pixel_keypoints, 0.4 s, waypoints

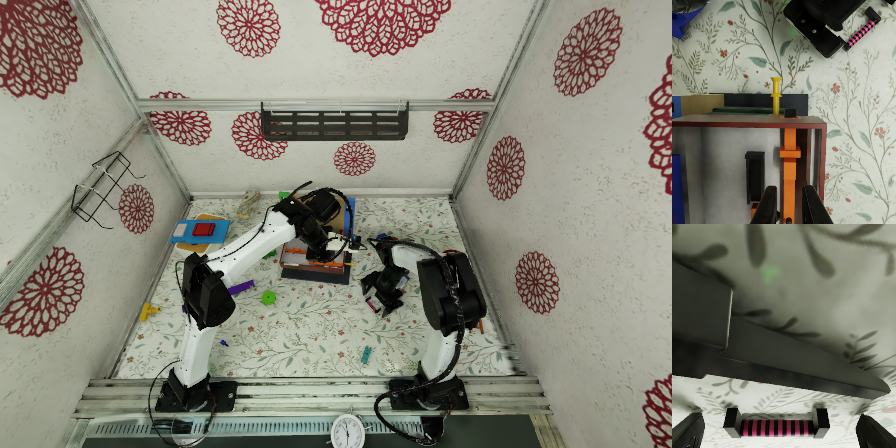R 127 254 909, -26 76 60, 59 62 -52, 88. L -17 94 841, 34 51 79, -12 86 -50, 15. Camera 879, 0 -64 -77

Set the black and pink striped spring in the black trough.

R553582501527596505552638500 L478518501494553503495541498
